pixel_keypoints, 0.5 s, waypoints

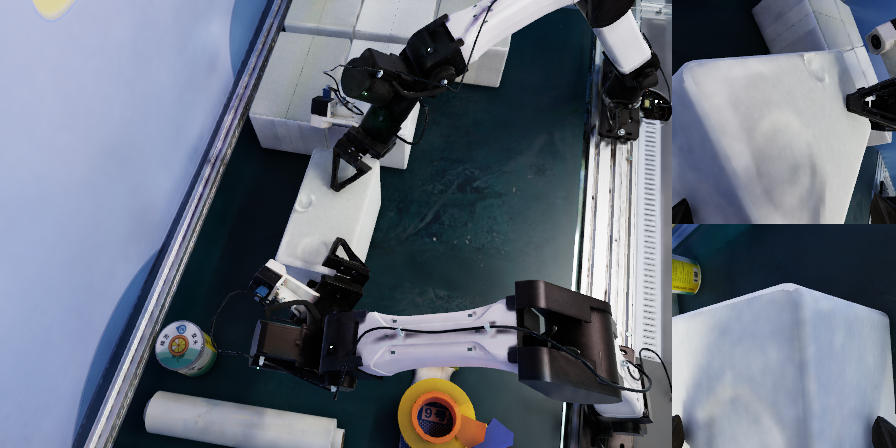R 21 -87 888, -48 70 53, 36 -39 85, 96. L -14 67 806, -3 -64 77, 45 -70 -56, 96. Camera 896, -10 -43 -90

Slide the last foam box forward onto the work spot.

R626301470611425437611399459 L585594478609479483584560486
